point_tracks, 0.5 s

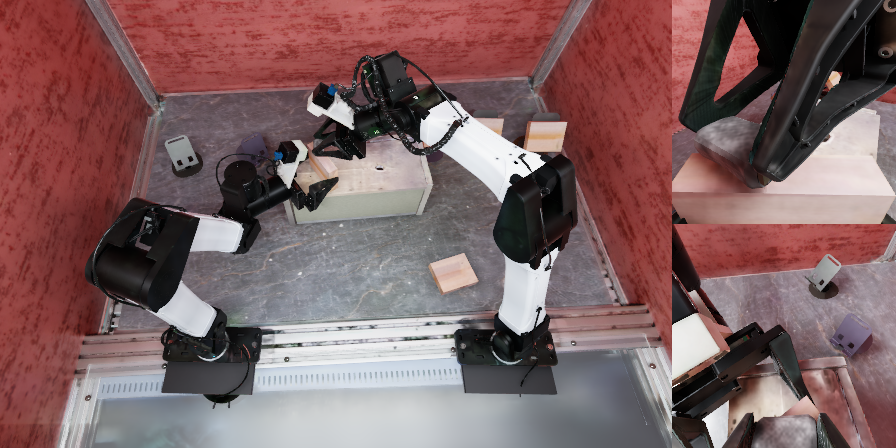R -32 -163 767, -85 22 48, 5 -87 49, 35. L -32 -121 810, 83 -48 30, 56 74 -38, 86. Camera 845, -1 -46 -89
0: (373.4, 122.3, 0.708)
1: (319.1, 153.9, 0.753)
2: (321.0, 132.8, 0.780)
10: (271.6, 192.5, 0.774)
11: (335.1, 184.3, 0.790)
12: (307.7, 150.4, 0.830)

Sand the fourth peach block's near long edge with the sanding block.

0: (367.3, 116.5, 0.712)
1: (313.6, 139.6, 0.765)
2: (314.5, 131.8, 0.775)
10: (271.6, 192.5, 0.774)
11: (329.5, 177.5, 0.798)
12: (312.8, 156.7, 0.822)
